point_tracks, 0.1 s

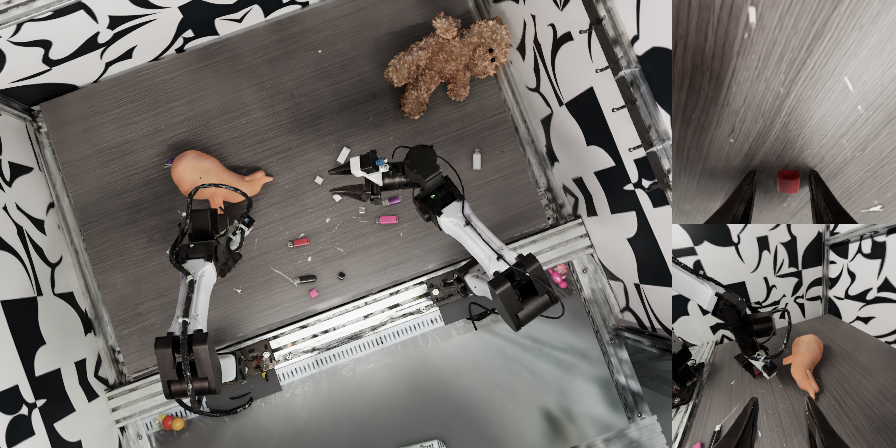R -1 -87 1143, -99 8 9, -6 -98 21, 34. L -275 73 1375, 0 4 100, 74 67 -3, 41. Camera 1389, 0 -5 -100
0: (394.5, 176.3, 1.132)
1: (336.4, 194.3, 1.138)
2: (334.8, 168.8, 1.149)
10: (213.2, 254.1, 1.255)
11: (233.1, 261.9, 1.374)
12: (215.0, 245.2, 1.376)

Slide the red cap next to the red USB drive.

0: (394.5, 176.2, 1.132)
1: (336.3, 194.3, 1.137)
2: (334.7, 168.6, 1.148)
10: (213.9, 255.7, 1.259)
11: (233.8, 264.2, 1.378)
12: (215.6, 247.5, 1.380)
